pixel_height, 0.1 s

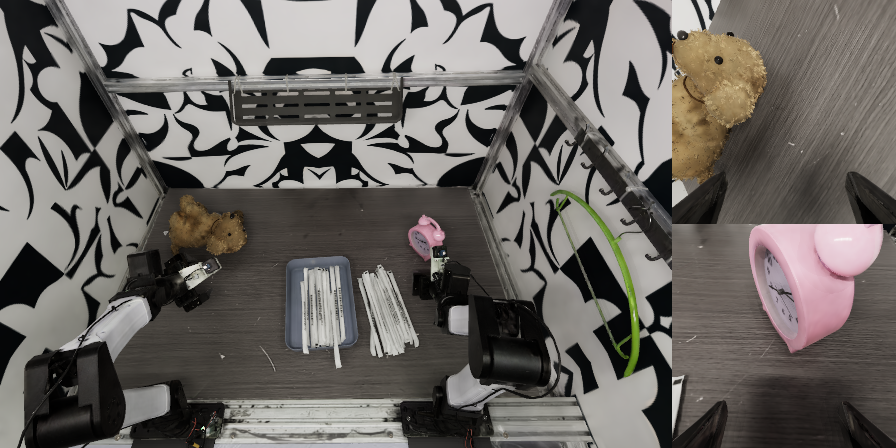R 263 853 506, -4 57 82, 100 -1 6, 78. L -375 806 472, 23 70 68, 49 52 -70, 83. Camera 894, -1 78 63, 100 1 0

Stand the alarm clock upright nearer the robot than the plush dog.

R434266063506474503499 L175269146507462482501
